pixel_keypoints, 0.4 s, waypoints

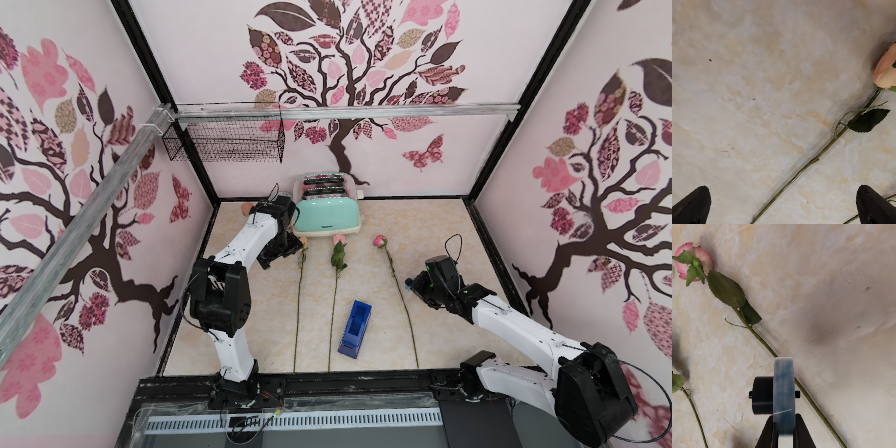R 256 198 861, -21 9 97, 73 68 9, 11. L -182 113 887, -9 55 83, 80 -46 39, 88. Camera 884, 0 -64 -77

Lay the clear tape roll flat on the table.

R624588589594567565596573570 L442524500460538502429565498
